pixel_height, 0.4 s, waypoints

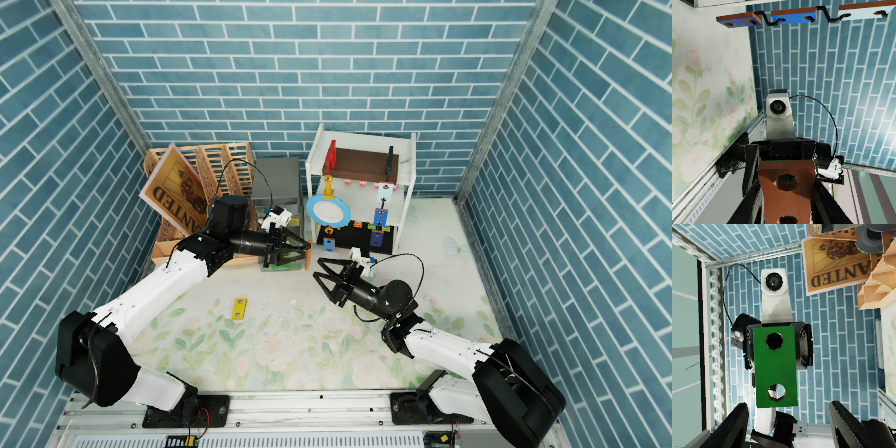R -33 616 371, -87 -20 44, -24 97 -4, 58. L -73 597 412, 97 26 2, 26 -97 0, 34. Camera 894, 0 77 64, 100 -1 0

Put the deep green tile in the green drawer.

R314263292504499501501 L304250297500500500494
